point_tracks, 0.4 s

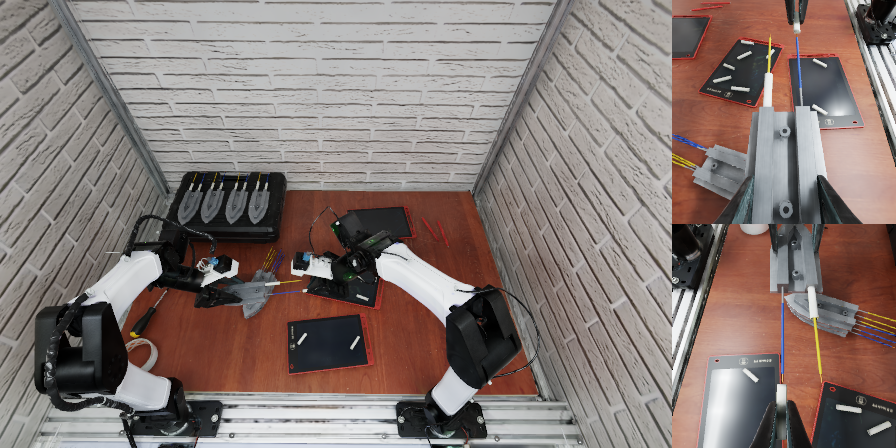R -57 156 815, -70 49 52, -7 -77 63, 5. L -246 167 832, 81 33 49, 7 77 -64, 42. Camera 910, 1 -63 -78
0: (347.9, 267.4, 0.752)
1: (312.8, 292.6, 0.807)
2: (312.6, 283.4, 0.823)
10: (188.2, 279.1, 0.774)
11: (235.9, 302.5, 0.813)
12: (238.9, 280.3, 0.852)

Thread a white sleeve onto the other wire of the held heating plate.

0: (344.6, 267.3, 0.754)
1: (309.7, 291.6, 0.810)
2: (309.6, 284.3, 0.823)
10: (188.2, 279.0, 0.774)
11: (237.0, 294.8, 0.826)
12: (237.9, 287.6, 0.839)
